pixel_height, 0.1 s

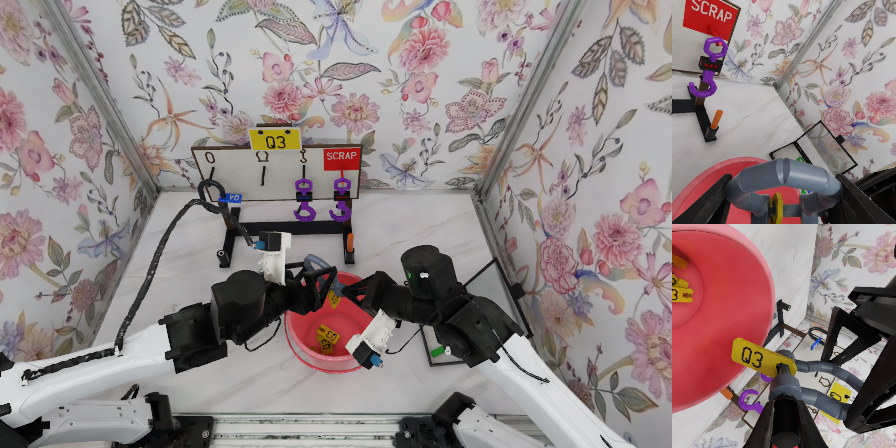R 36 586 319, -73 53 43, -58 -82 2, 17. L -31 563 357, 67 21 71, 69 -54 -49, 75. Camera 880, 1 77 64, 100 -1 0

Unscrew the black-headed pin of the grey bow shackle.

R350292290501503499498 L316270315500498502458
